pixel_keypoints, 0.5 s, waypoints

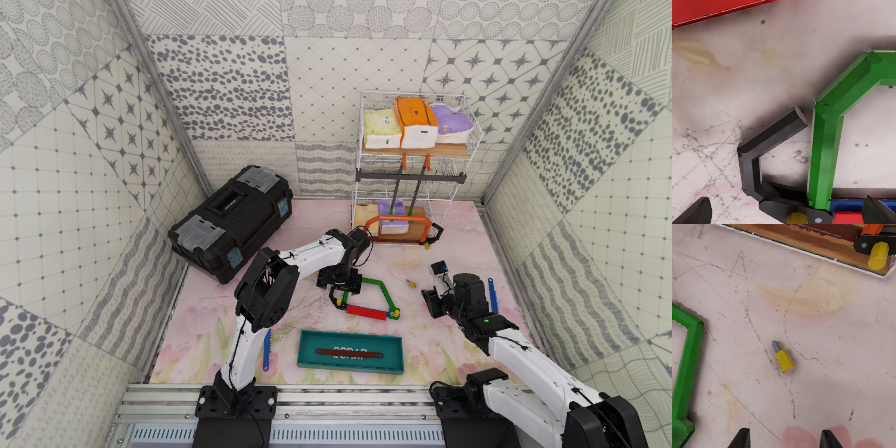R 283 202 867, -23 -13 97, 95 -25 19, 39. L 10 208 925, -2 63 77, 98 16 -10, 85. Camera 894, 1 -63 -78

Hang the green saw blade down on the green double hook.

R619623500584605498603595501 L505573526520605524486595525
